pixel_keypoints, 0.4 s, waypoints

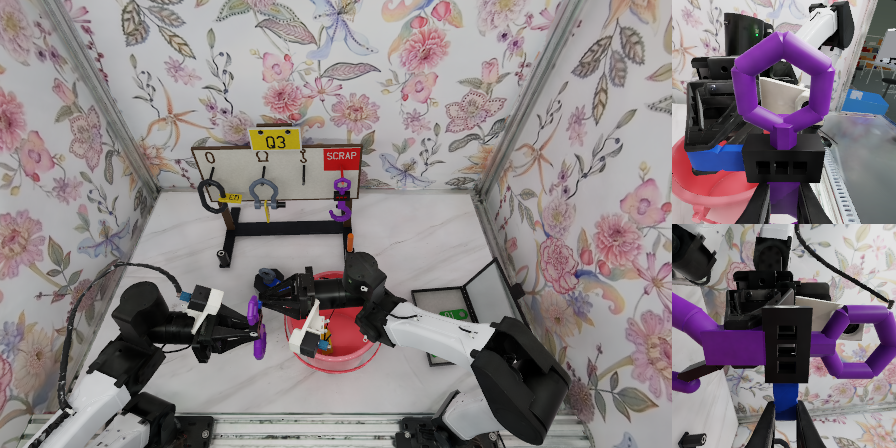R -128 139 647, -99 6 -12, 4 -71 -70, 15. L -150 191 628, 100 4 3, -1 70 -72, 20. Camera 880, 1 -64 -77

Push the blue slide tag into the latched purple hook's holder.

R495611487430623479430615495 L351654500417665511419650489
